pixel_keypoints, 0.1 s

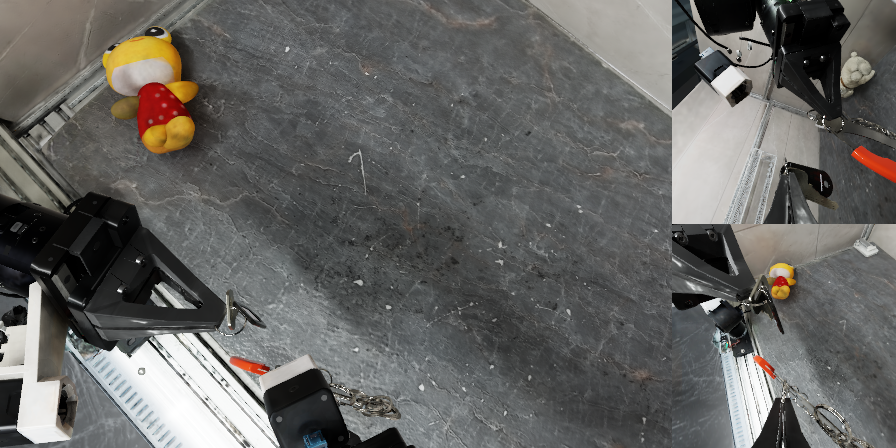R -23 131 375, -38 -50 78, 90 -38 20, 1. L -90 58 363, 94 31 -11, -9 58 81, 2. Camera 750, 0 -26 -97

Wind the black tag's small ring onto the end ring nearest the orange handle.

R542929531450783491472766488 L209543500368638495365620505
